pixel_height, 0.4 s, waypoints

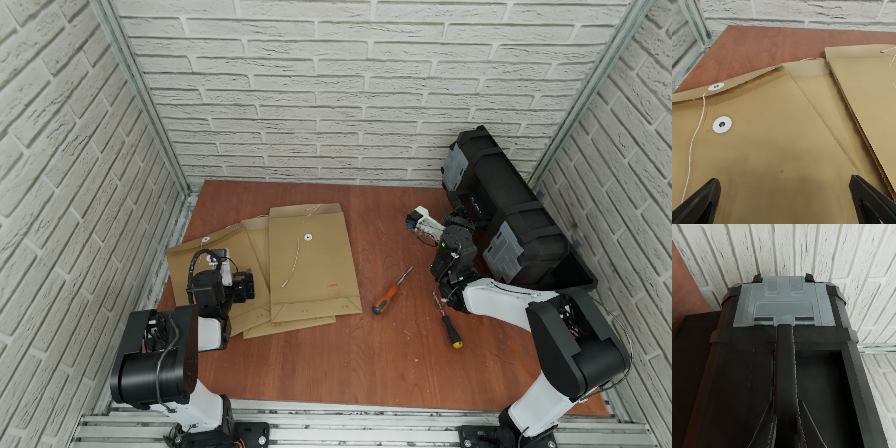R 314 664 576, 40 3 92, 5 -100 1, 13. L -271 830 497, -6 46 89, 100 0 6, 94. Camera 889, 1 78 63, 100 -1 0

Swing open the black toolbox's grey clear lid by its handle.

R455219208499502493487 L231274059
